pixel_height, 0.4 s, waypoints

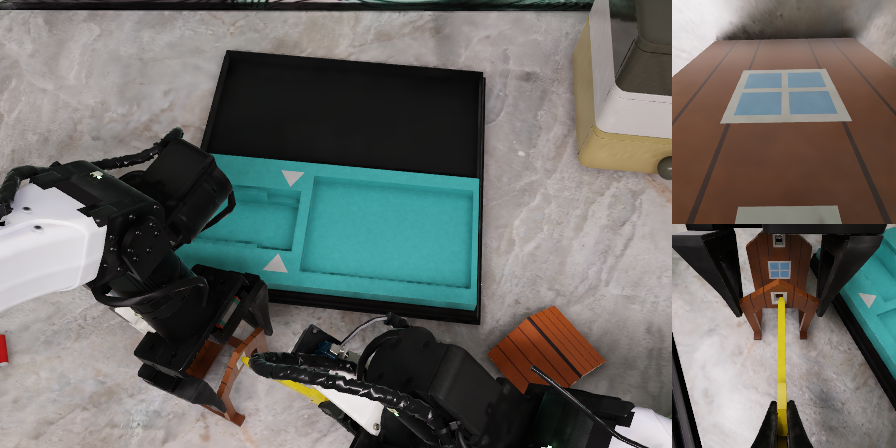R -6 636 178, -63 70 34, 46 -1 89, 6. L -98 658 224, 42 88 -22, 47 0 89, 79. Camera 731, -1 87 50, 100 1 0

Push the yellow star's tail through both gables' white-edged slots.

R328403094500498501494 L239367072500500499459
